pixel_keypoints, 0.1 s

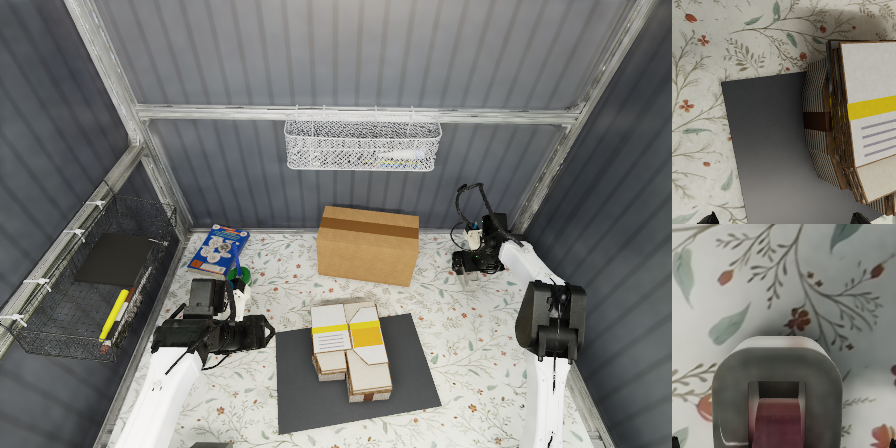R 419 132 1057, -3 34 94, 100 -7 6, 92. L -174 249 760, 38 28 88, 91 -27 -31, 60. Camera 902, 0 -69 -72

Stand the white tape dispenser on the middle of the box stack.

R648552509611568507649563509 L388666500437660501410669499
